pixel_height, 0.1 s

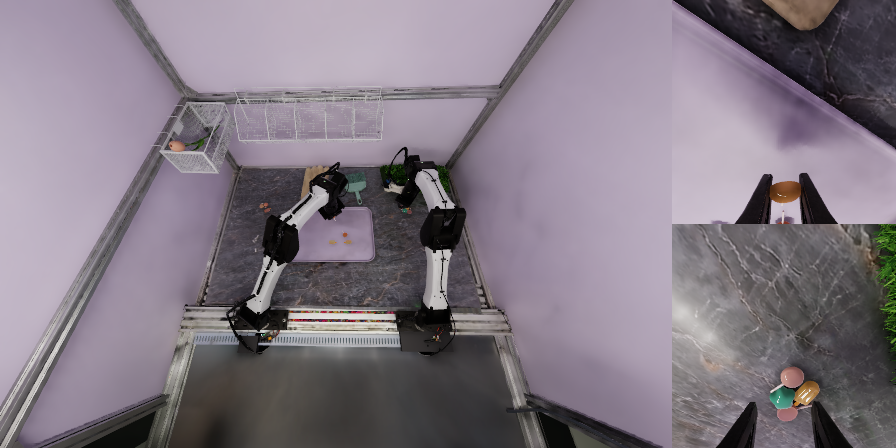R 292 802 490, 0 100 2, 59 -2 81, 42. L -35 810 434, 6 100 7, 83 -8 55, 19. Camera 850, -2 90 44, 100 3 0

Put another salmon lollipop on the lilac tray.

R402203044502492501501 L334214049504496497487
